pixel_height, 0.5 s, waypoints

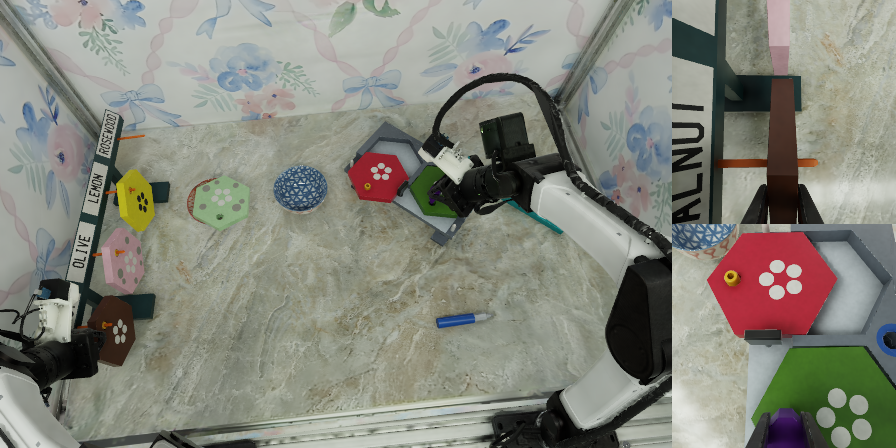R 179 716 447, -50 78 38, 62 2 78, 19. L -417 718 167, 4 85 52, 99 -9 6, 19. Camera 853, -2 88 47, 100 2 0

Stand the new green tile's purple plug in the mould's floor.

R437191136500500500481 L091340144500500500519
